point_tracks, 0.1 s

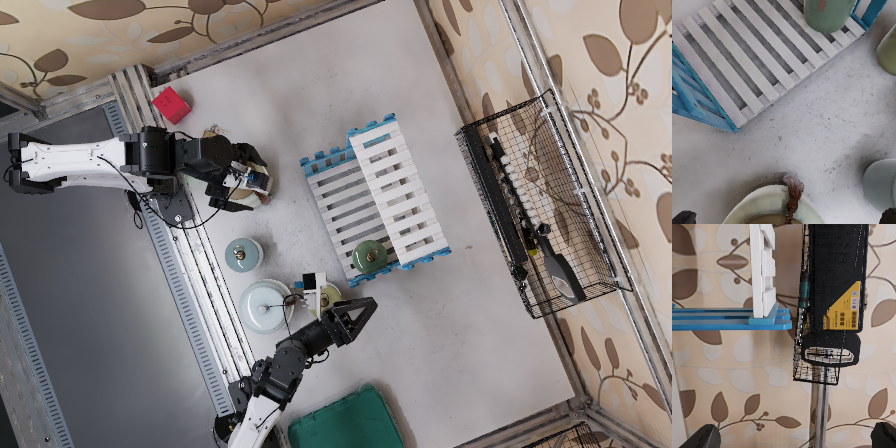R 63 155 993, 86 -51 1, -1 -4 -100, 76. L -173 -81 1093, 61 24 76, -29 95 -7, 90. Camera 1296, 0 -5 -100
0: (315.0, 337.4, 0.992)
1: (367.6, 302.3, 1.041)
2: (370.2, 308.3, 0.945)
10: (208.6, 167.0, 1.002)
11: (245.9, 210.4, 1.089)
12: (261.6, 160.9, 1.097)

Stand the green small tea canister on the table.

0: (316.9, 351.3, 0.992)
1: (366.0, 311.2, 1.045)
2: (368.9, 316.8, 0.948)
10: (224.8, 171.2, 1.004)
11: (258.8, 217.8, 1.086)
12: (280.7, 170.0, 1.091)
